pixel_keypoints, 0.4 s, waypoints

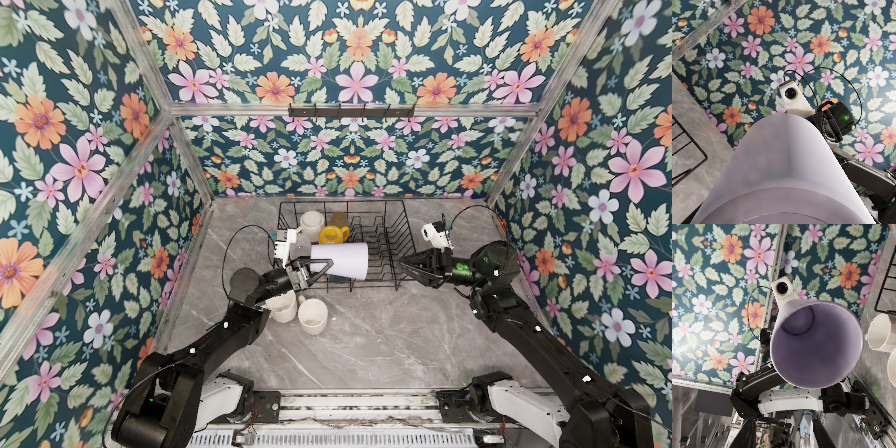R 154 89 670, -99 -13 7, 0 47 88, 30. L -22 90 702, 93 -37 6, 6 -3 -100, 71. Camera 899, 0 -63 -77

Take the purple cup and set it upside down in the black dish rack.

R636564476580524513579584529 L442556495488526612479529539
